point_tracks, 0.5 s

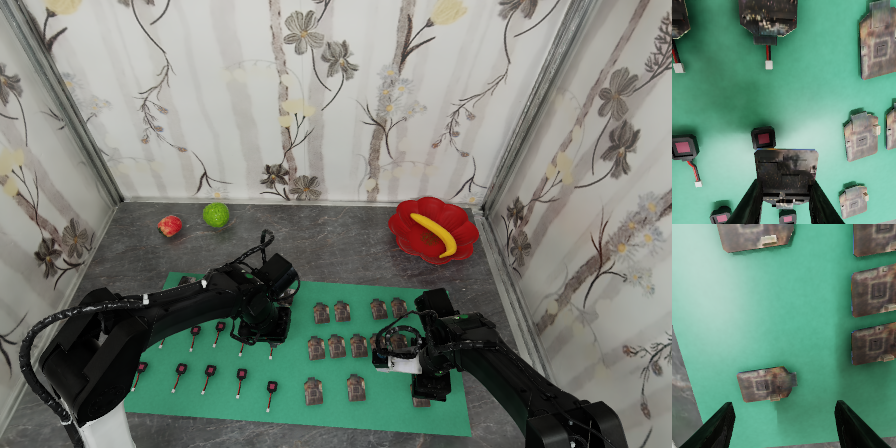R 174 322 811, -14 61 78, 9 -78 63, 70. L -136 252 863, 13 60 79, 99 0 -17, 33. Camera 874, 4 -67 -74
0: (438.5, 357.7, 0.717)
1: (419.9, 399.9, 0.782)
2: (417.9, 356.2, 0.839)
10: (259.5, 314.5, 0.768)
11: (286.5, 337.2, 0.858)
12: (263.7, 336.0, 0.867)

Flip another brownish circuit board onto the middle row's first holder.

0: (434.2, 365.6, 0.730)
1: (425.8, 410.8, 0.789)
2: (418.4, 367.8, 0.849)
10: (264.2, 317.0, 0.776)
11: (278.4, 344.5, 0.864)
12: (259.6, 343.3, 0.864)
